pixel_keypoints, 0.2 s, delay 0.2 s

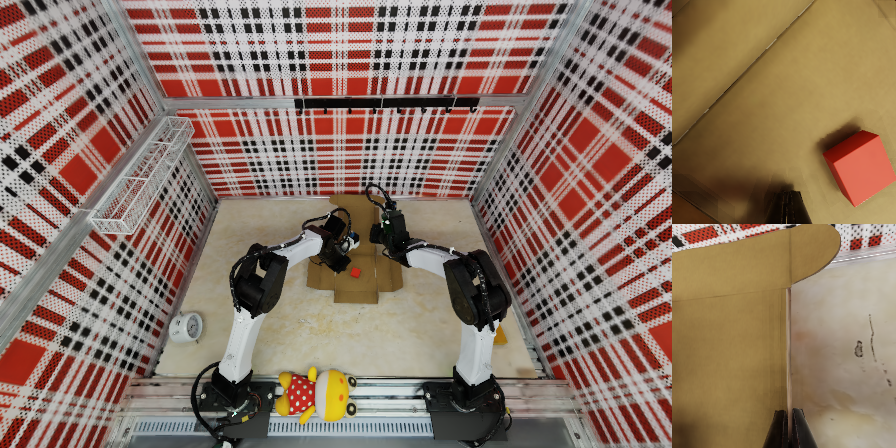R 152 15 998, -19 -27 94, 97 11 23, 1. L 25 158 989, 38 51 77, 65 44 -62, 0. Camera 882, -1 -63 -77

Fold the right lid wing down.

R554525487540508490543509487 L492552511505577508501573508
